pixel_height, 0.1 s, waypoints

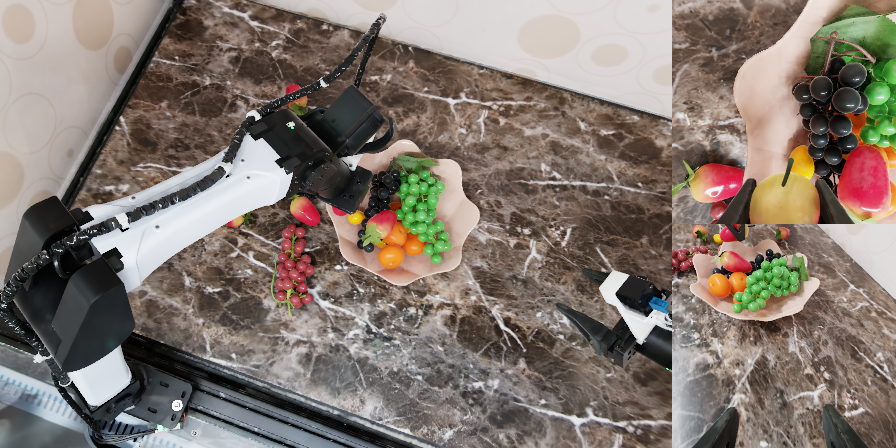R 338 597 77, -58 53 61, 65 -14 74, 57. L 20 647 247, 28 95 15, 86 -17 -49, 38. Camera 748, 0 96 28, 100 0 0

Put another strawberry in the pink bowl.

R579293151500500501499 L355192081503498499497
